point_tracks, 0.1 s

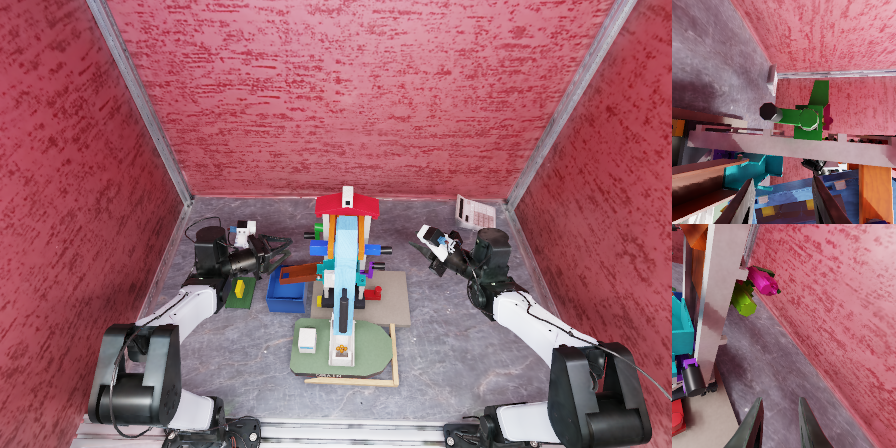R 201 38 839, -69 -39 62, 56 -83 10, 25. L -123 59 842, 83 -26 49, 19 -69 -70, 42. Camera 898, 1 -65 -76
0: (462.2, 261.9, 0.765)
1: (412.8, 247.2, 0.837)
2: (422.5, 232.1, 0.841)
10: (238.8, 263.3, 0.783)
11: (287.3, 239.5, 0.820)
12: (285.0, 255.7, 0.864)

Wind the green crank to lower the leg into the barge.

0: (455.4, 252.0, 0.774)
1: (404.1, 239.4, 0.831)
2: (411.9, 223.0, 0.829)
10: (244.1, 259.7, 0.830)
11: (289.0, 234.7, 0.847)
12: (290.6, 249.4, 0.893)
